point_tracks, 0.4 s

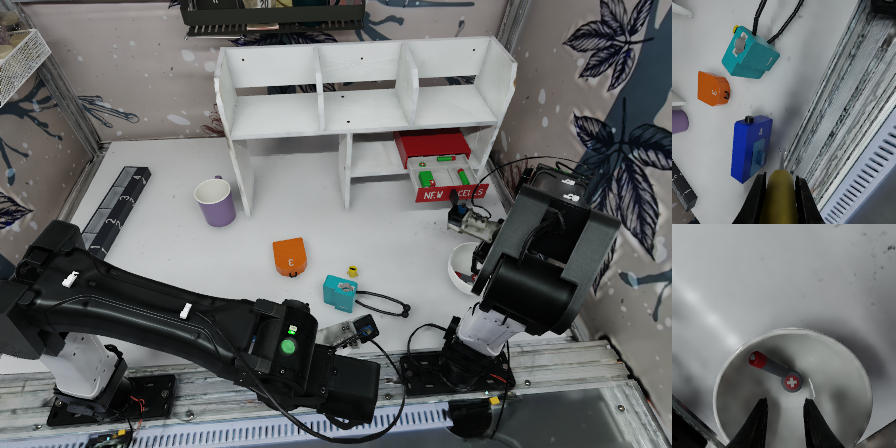R 292 83 765, -21 52 82, 59 -61 54, 25. L -51 195 590, 3 15 99, 42 90 -15, 19. Camera 712, -1 -65 -76
0: (515.9, 235.1, 0.666)
1: (475.8, 272.4, 0.753)
2: (484.4, 257.5, 0.777)
10: (292.3, 366.5, 0.471)
11: (308.3, 361.0, 0.587)
12: (298.2, 337.6, 0.592)

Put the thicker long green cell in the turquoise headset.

0: (520.7, 222.5, 0.644)
1: (477.3, 259.2, 0.735)
2: (487.8, 244.8, 0.758)
10: (292.3, 366.4, 0.471)
11: (305.9, 355.2, 0.588)
12: (300.6, 343.1, 0.591)
